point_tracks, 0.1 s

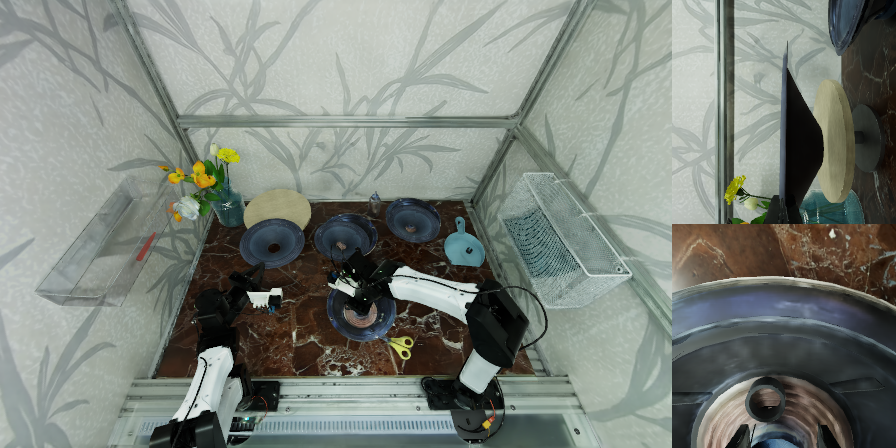R 58 244 859, -26 49 83, 45 -70 55, 39. L -219 126 796, 41 -66 62, -2 68 74, 2. Camera 890, 0 -64 -77
0: (368.2, 291.1, 0.759)
1: (350.5, 310.2, 0.842)
2: (358.2, 294.1, 0.875)
10: (234.1, 302.2, 0.721)
11: (261.4, 269.5, 0.804)
12: (260.1, 265.2, 0.788)

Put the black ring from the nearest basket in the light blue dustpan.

0: (366.8, 292.2, 0.754)
1: (348.1, 311.7, 0.836)
2: (355.9, 295.1, 0.870)
10: (234.1, 302.2, 0.722)
11: (261.4, 269.3, 0.804)
12: (260.1, 265.4, 0.789)
